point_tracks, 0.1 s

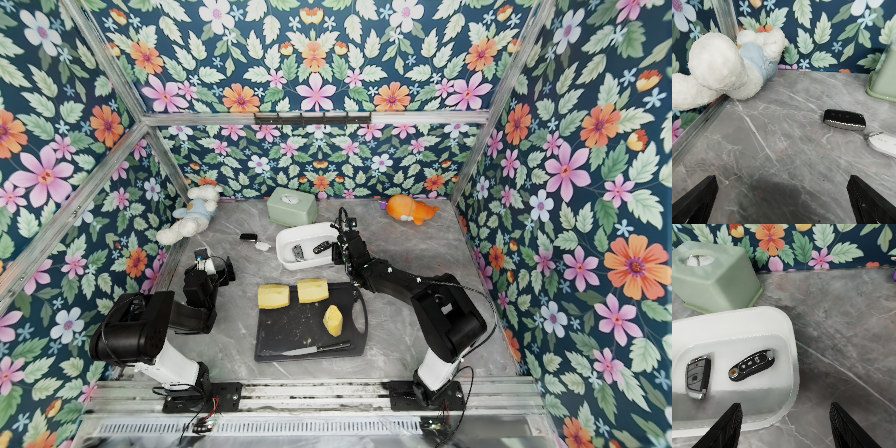R 28 71 932, -19 -26 95, 98 -3 19, 63. L -414 129 932, -22 -55 80, 98 -13 18, 93. Camera 889, -1 -63 -78
0: (353.2, 258.6, 0.818)
1: (332.4, 245.5, 0.924)
2: (356.1, 244.5, 0.940)
10: (208.4, 288.5, 0.836)
11: (231.2, 259.7, 0.942)
12: (196.0, 264.8, 0.922)

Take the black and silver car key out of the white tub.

0: (343.7, 253.6, 0.823)
1: (322.7, 245.1, 0.929)
2: (346.2, 243.5, 0.947)
